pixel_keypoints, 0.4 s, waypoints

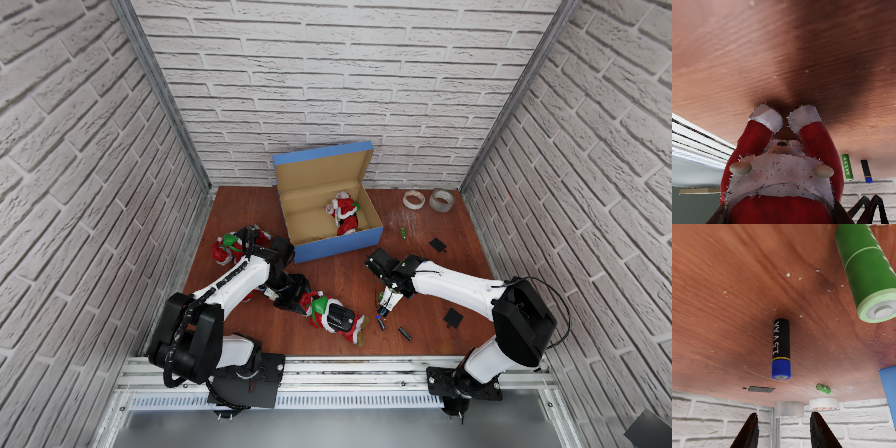R 213 182 880, 27 15 95, -83 -46 32, 33. L -90 241 813, 51 65 57, 31 -75 58, 48. Camera 886, 4 -61 -79

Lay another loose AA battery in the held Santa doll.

R560596553571600545555585547 L445588500473606497467634503
